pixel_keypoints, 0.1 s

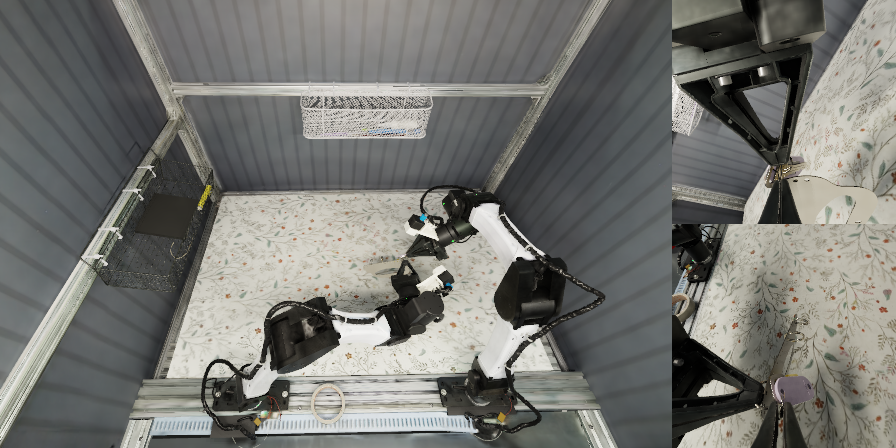R 217 84 824, -77 49 41, -4 -68 73, 5. L 200 115 814, 6 -73 68, 46 63 63, 2. Camera 900, 0 -61 -79

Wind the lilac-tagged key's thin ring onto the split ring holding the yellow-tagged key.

R616520513576548493573536500 L574617500570562497568558504
